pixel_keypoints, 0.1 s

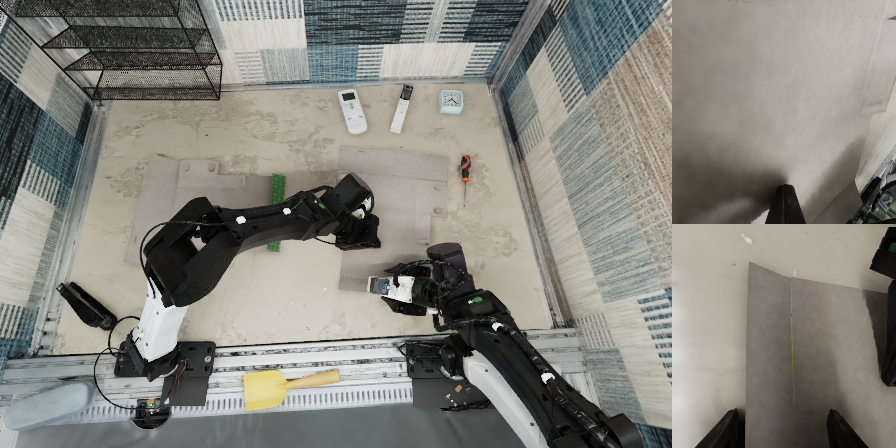R 119 138 792, -59 1 81, 14 -98 11, 55. L 95 47 835, 65 38 66, 75 -17 -64, 0. Camera 807, 1 -37 -93

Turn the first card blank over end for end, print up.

R596593496552602501556557496 L504509520536538524528539522
